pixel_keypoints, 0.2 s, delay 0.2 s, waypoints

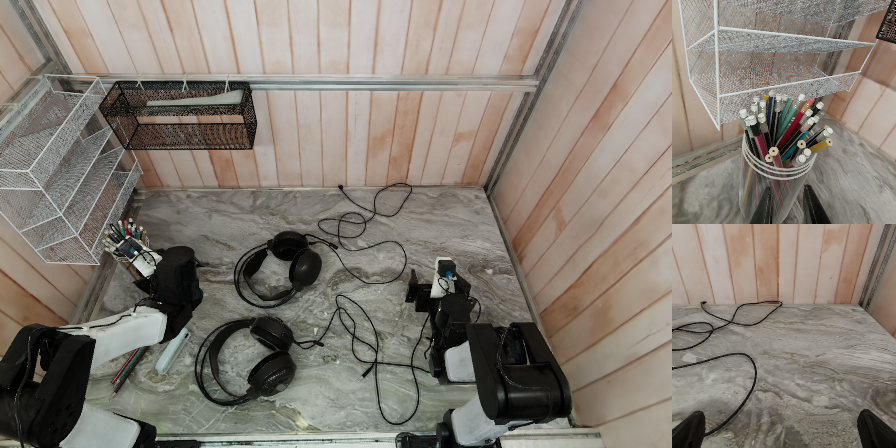R 234 121 911, 3 -63 77, 100 2 -3, 94. L -435 73 859, -75 -40 53, 62 -72 33, 19. Camera 889, 1 -63 -78

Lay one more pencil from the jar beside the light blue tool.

R606636500 L336596512315540502299564502
